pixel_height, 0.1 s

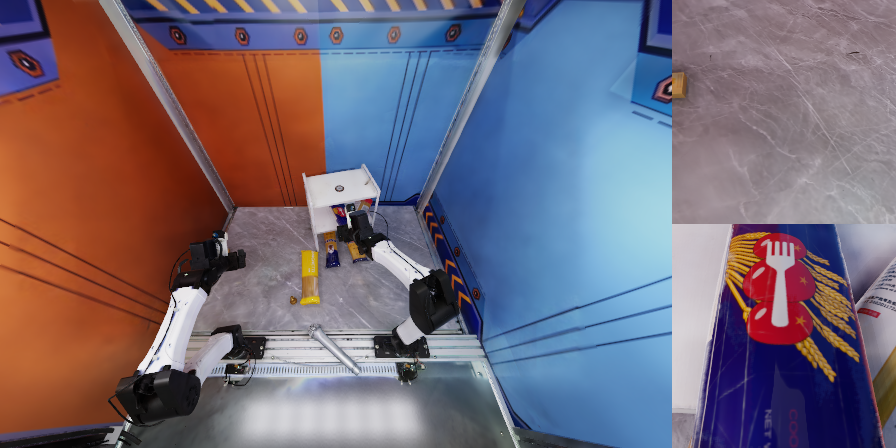R 51 675 553, -25 57 78, 95 0 30, 86. L -414 679 409, -11 69 72, 99 0 15, 87. Camera 890, 0 76 65, 100 1 0

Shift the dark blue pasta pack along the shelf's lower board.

R349226215500498500499 L232256211500500500501
